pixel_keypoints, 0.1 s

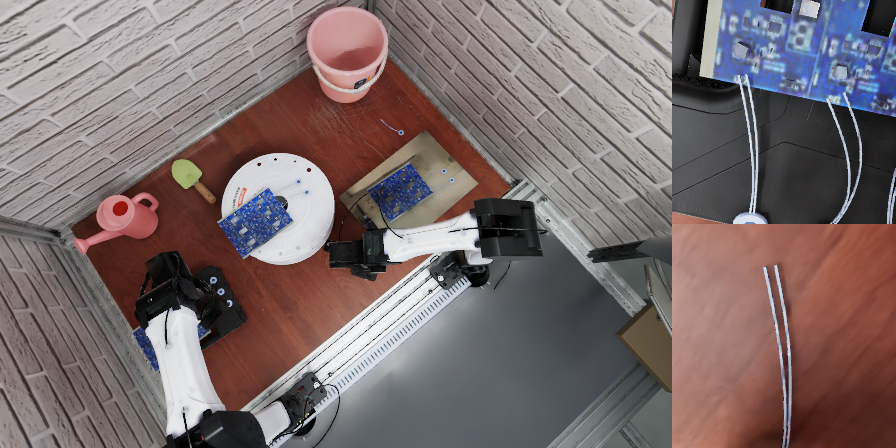R 81 106 896, -2 23 97, 30 -93 22, 36. L -298 197 783, -6 28 96, -77 -62 14, 36. Camera 918, 0 -22 -98

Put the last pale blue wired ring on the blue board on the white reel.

R533549514526573512531540513 L361617500371610499386631501
